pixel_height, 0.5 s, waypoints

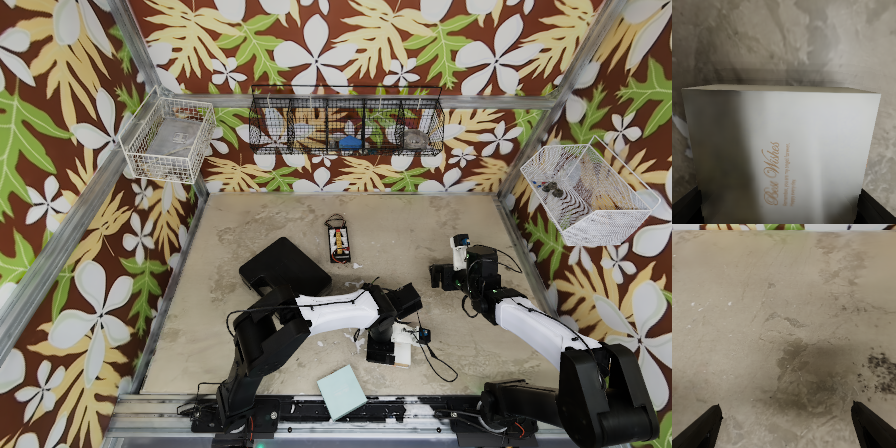R 320 783 470, -11 66 75, 99 5 10, 94. L 129 852 279, 19 98 -3, -16 0 -99, 91. Camera 883, 0 78 63, 100 0 0

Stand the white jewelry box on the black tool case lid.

R447268100 L381329105500495500497
